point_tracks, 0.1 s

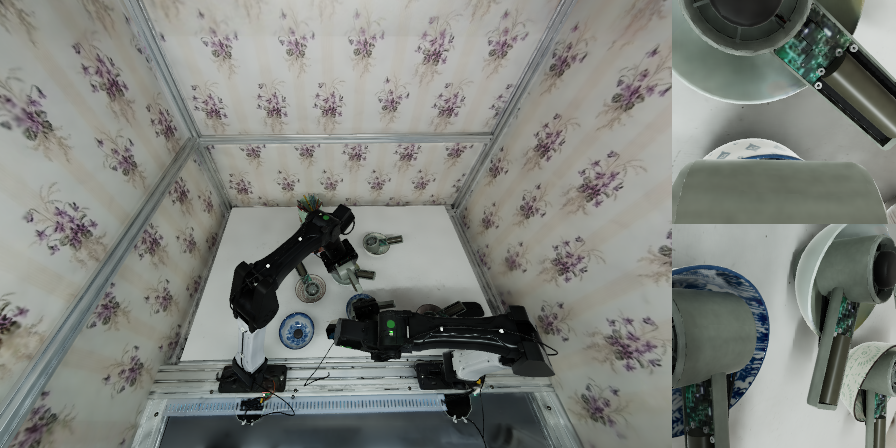R 80 256 719, -10 -5 99, -22 -97 -7, 53. L 31 144 815, 32 63 71, 87 -49 4, 57. Camera 896, 1 -65 -76
0: (373.1, 329.9, 0.600)
1: (365.7, 322.0, 0.722)
2: (360.4, 298.6, 0.716)
10: (333.4, 246.7, 0.730)
11: (355.0, 261.1, 0.817)
12: (335.2, 272.5, 0.814)

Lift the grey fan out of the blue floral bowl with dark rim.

0: (355.4, 330.9, 0.589)
1: (357.6, 313.5, 0.714)
2: (348.9, 292.2, 0.697)
10: (334.2, 245.5, 0.727)
11: (351.4, 263.0, 0.811)
12: (342.2, 268.6, 0.810)
